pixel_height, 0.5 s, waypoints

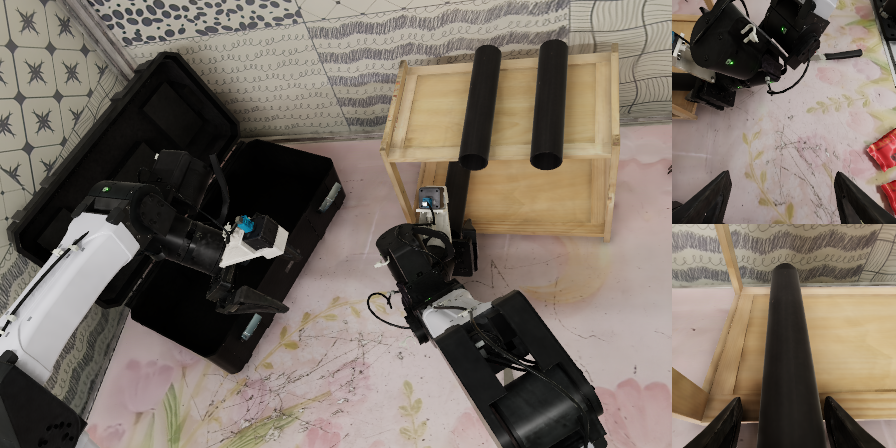R -72 827 539, 22 42 88, 97 -2 -23, 63. L -281 660 389, 69 71 -15, -20 -1 -98, 76. Camera 866, -25 79 56, 95 30 0

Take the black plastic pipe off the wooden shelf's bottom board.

R449226038500499500499 L284280207500501500499
